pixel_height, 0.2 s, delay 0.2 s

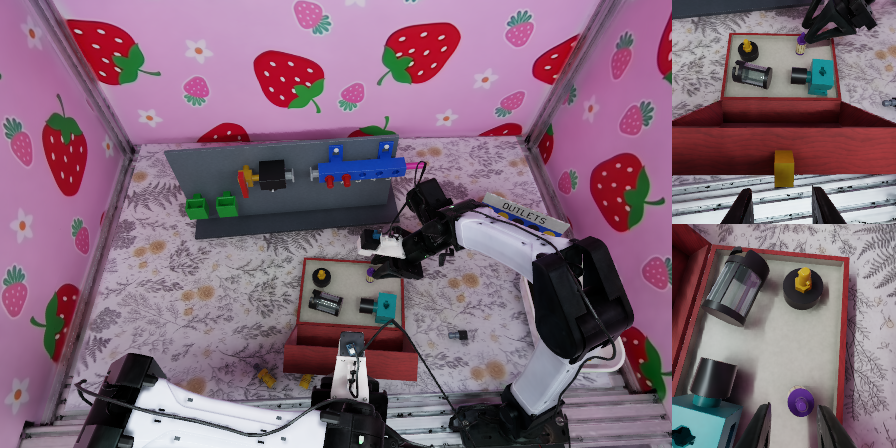R 97 788 402, -65 76 -4, -6 0 100, 32. L 26 669 148, 4 73 69, 100 0 -6, 35. Camera 874, 1 84 55, 100 -1 0

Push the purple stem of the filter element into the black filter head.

R374270072501503499501 L349379205500500500501
